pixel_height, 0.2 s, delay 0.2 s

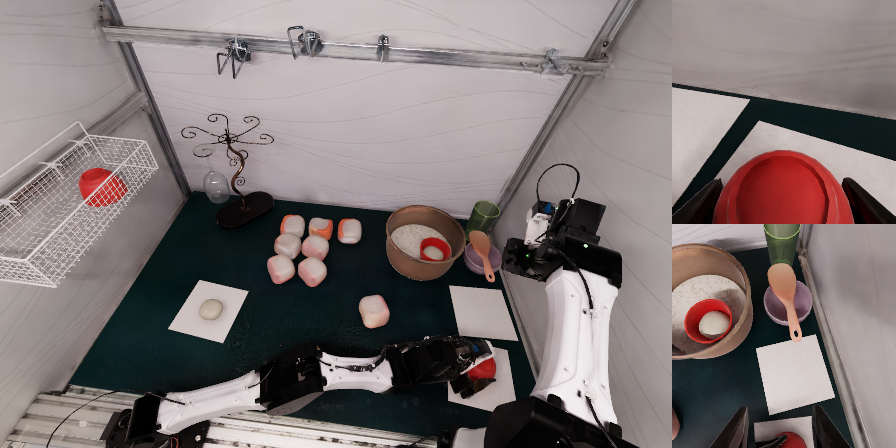R 411 516 402, 20 77 61, 95 0 -31, 42. L 388 770 271, 96 24 17, 18 -1 -98, 80. Camera 804, 3 72 69, 100 -4 0

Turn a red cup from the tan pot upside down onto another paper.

R516259288500500500499 L483367032500500502489
